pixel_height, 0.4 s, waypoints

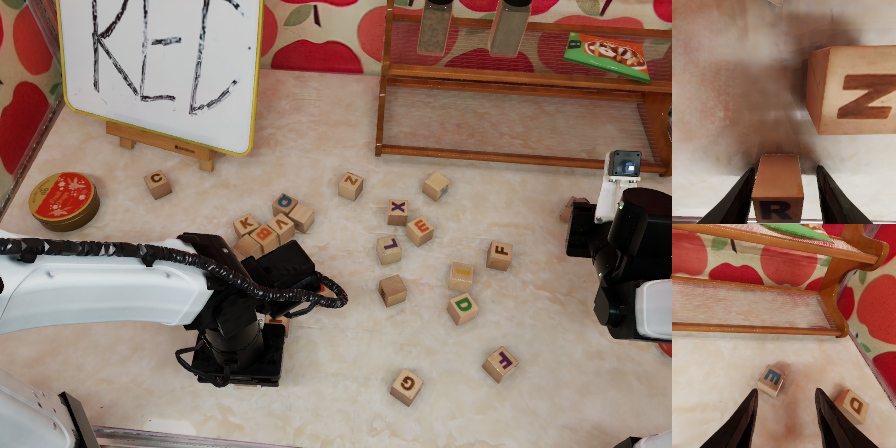R 379 624 483, 24 39 89, 97 -16 -20, 51. L -109 699 264, 0 100 0, 100 0 -6, 50. Camera 712, 1 81 59, 100 -1 0

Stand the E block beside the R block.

R601207088500500500499 L236352080499500501500
